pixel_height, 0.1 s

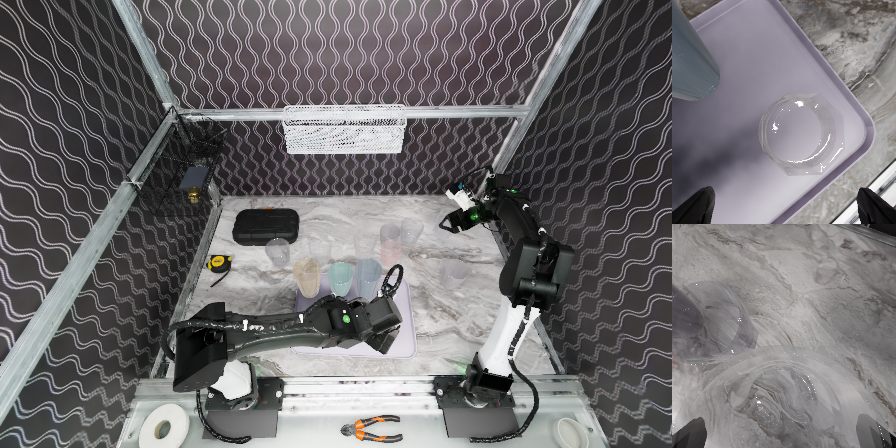R 388 737 615, -39 81 44, 84 12 52, 83. L 103 753 268, 39 85 36, 77 -8 -63, 86. Camera 881, -1 77 63, 100 1 0

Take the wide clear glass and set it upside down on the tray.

R451223189497509528496 L371317157491493477508
